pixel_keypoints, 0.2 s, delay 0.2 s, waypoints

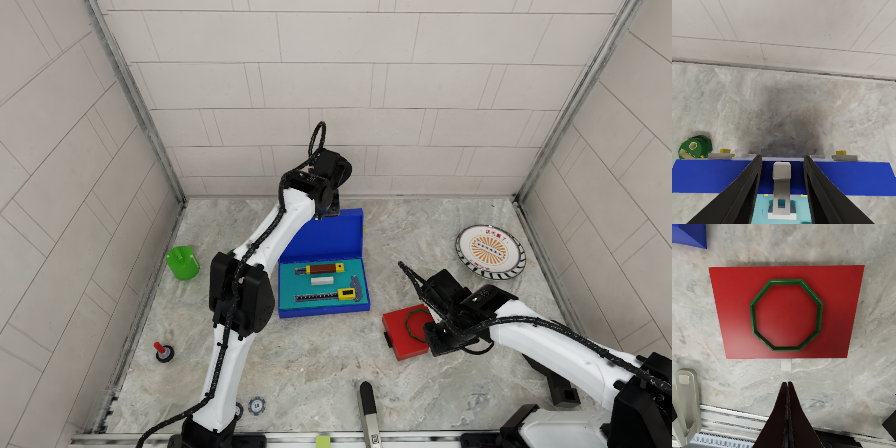R 236 269 820, -5 51 86, 96 -20 18, 0. L -48 -45 950, -7 7 100, 99 -7 7, 44. Camera 886, 1 -65 -76

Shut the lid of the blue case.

R620655501599678500607674500 L483465502496474502469476501
